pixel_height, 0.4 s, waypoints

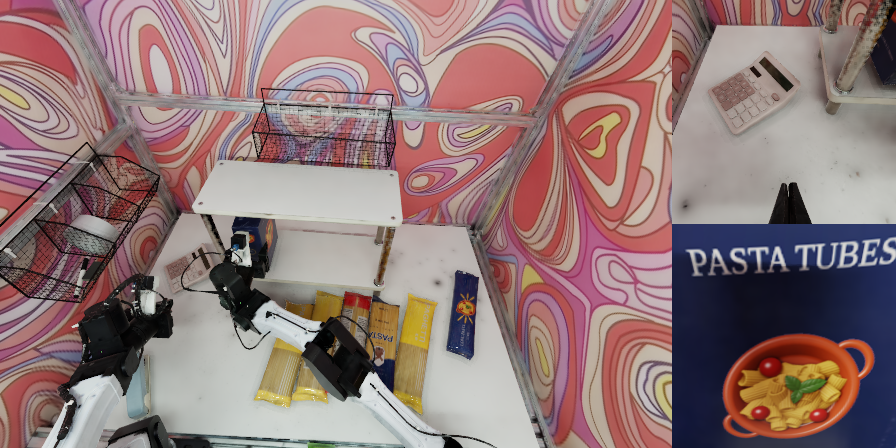R -219 684 545, 9 3 100, 100 2 -9, 65. L -408 716 375, 4 52 85, 100 0 -5, 0. Camera 861, 2 74 68, 100 -2 0

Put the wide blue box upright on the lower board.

R254246164498499496459 L168305145500500500500
